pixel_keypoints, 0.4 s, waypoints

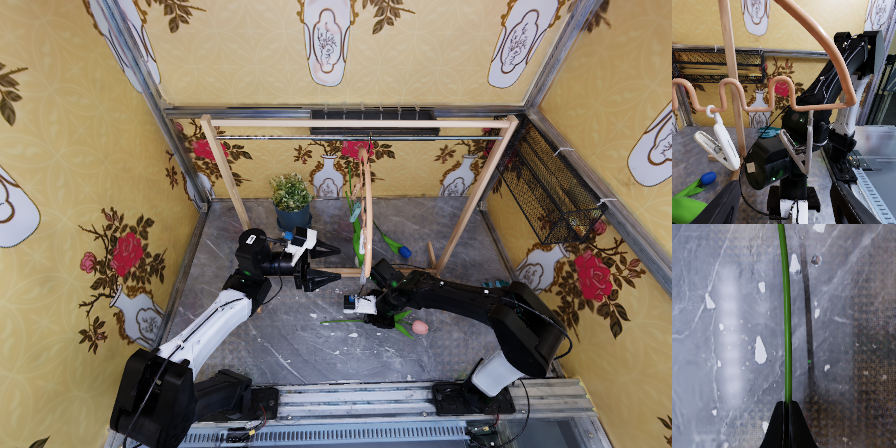R 93 281 860, -42 59 69, 1 -75 66, 4. L -2 91 671, 100 0 0, 0 74 -67, 65. Camera 894, 1 -64 -77

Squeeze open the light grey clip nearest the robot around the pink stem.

R554614489531643493531635486 L447559500499585496499535503
